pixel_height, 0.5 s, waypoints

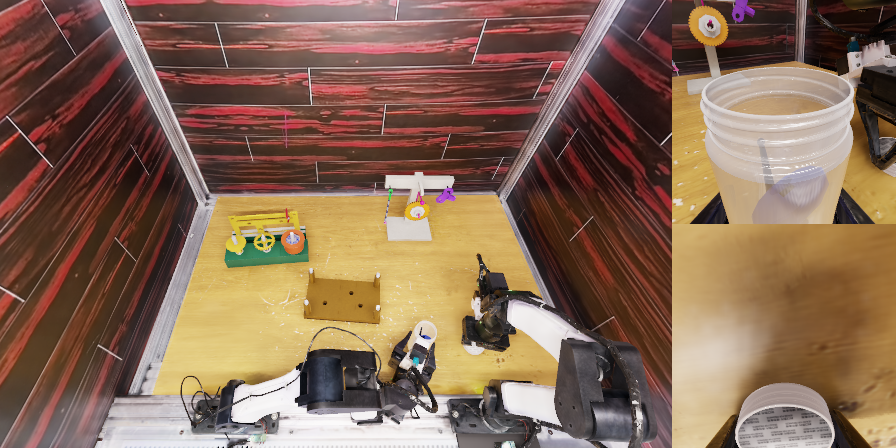R 370 869 292, -1 100 0, 98 1 -19, 55. L 215 836 284, 50 4 86, 86 1 -50, 55. Camera 885, -1 77 63, 100 1 0

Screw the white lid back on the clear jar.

R477337052500500500459 L420342046500500499459
